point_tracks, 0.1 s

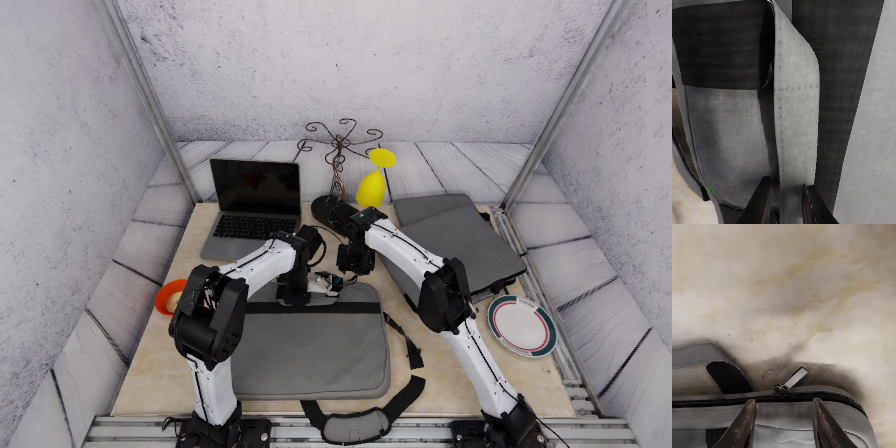R 48 139 965, -8 59 81, 99 14 -1, 37. L -95 207 902, 4 64 77, 3 77 -64, 18. Camera 876, 1 -66 -75
0: (357.8, 249.9, 0.868)
1: (342.8, 269.8, 0.965)
2: (362.0, 272.6, 0.965)
10: (295.9, 276.9, 0.810)
11: (301.3, 305.9, 0.890)
12: (301.8, 293.2, 0.914)

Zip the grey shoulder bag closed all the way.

0: (359.4, 251.2, 0.880)
1: (344.4, 271.4, 0.975)
2: (363.4, 273.7, 0.976)
10: (293.9, 277.3, 0.807)
11: (300.1, 304.8, 0.889)
12: (299.7, 296.3, 0.906)
